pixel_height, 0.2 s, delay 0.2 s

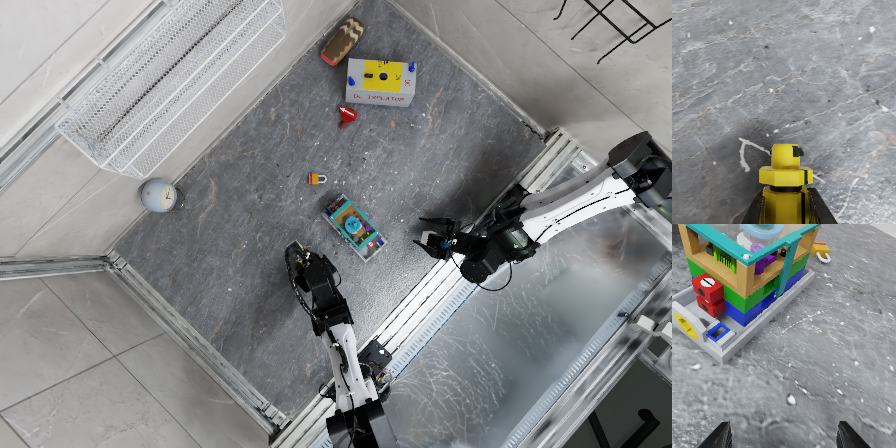R 228 855 45, -79 53 31, 21 -24 95, 60. L -89 891 -24, -41 73 55, 81 0 59, 24. Camera 928, 0 100 7, 100 0 0

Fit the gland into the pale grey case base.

R427226075506451433499 L331273054518492480476
